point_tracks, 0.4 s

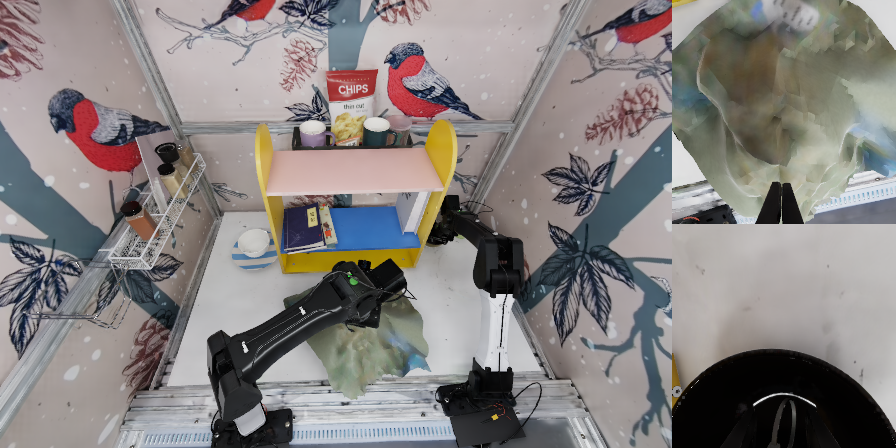R 393 43 1107, -3 24 97, 97 25 -3, 29. L 52 226 680, 5 44 90, 98 15 -13, 0. Camera 890, 0 -67 -74
0: (444.8, 228.1, 0.991)
1: (426.6, 233.2, 1.108)
2: (438.5, 236.2, 1.107)
10: (357.7, 306.2, 0.573)
11: (360.8, 315.2, 0.679)
12: (352.9, 313.7, 0.681)

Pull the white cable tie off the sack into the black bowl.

0: (444.7, 228.2, 0.987)
1: (426.2, 233.2, 1.105)
2: (438.4, 236.3, 1.103)
10: (357.8, 306.3, 0.573)
11: (360.8, 315.3, 0.679)
12: (352.9, 313.7, 0.681)
